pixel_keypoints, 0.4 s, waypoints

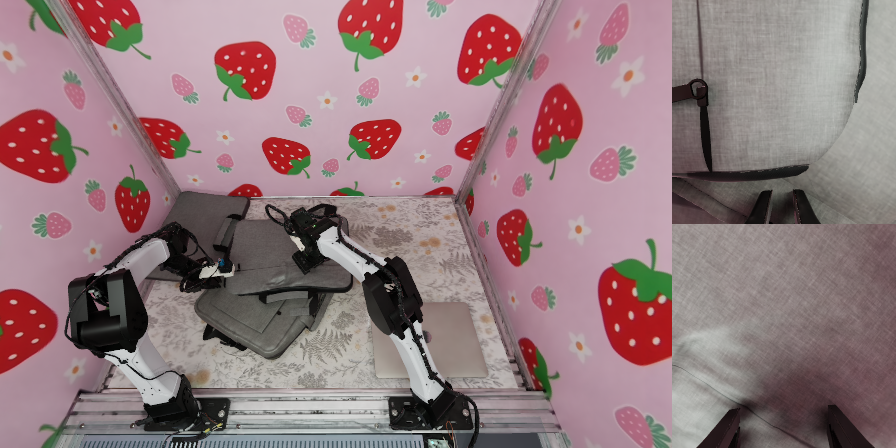R -82 123 929, -17 41 89, 78 -50 38, 59. L -368 191 907, 44 55 71, 6 78 -63, 13. Camera 879, -2 -63 -78

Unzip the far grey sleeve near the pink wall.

R480542508465572505487550508 L353567497382598498383588492
